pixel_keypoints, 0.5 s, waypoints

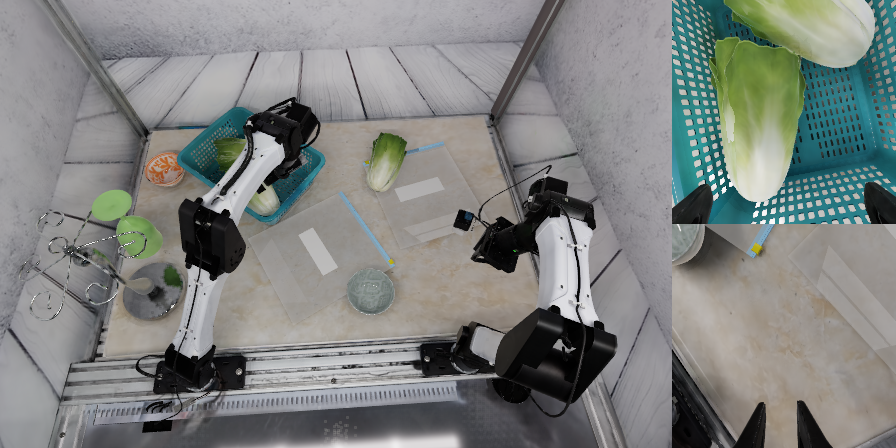R 318 66 809, -30 31 90, 44 -79 42, 23. L -167 -129 928, -35 16 92, 73 -56 38, 96. Camera 912, 0 -46 -89

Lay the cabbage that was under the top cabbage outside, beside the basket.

R682522500639558498644530502 L426405569441423561404456556
